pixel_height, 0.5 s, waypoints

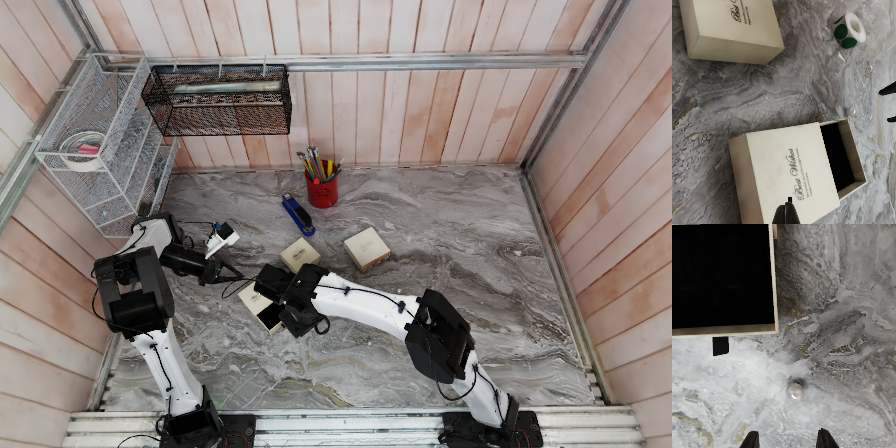R -92 898 330, -8 99 13, 76 -2 65, 31. L -264 884 439, 82 57 -5, 37 -60 -71, 0. Camera 968, -2 83 56, 100 2 0

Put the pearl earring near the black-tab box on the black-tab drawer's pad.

R310326037496499498501 L237277083500501501500
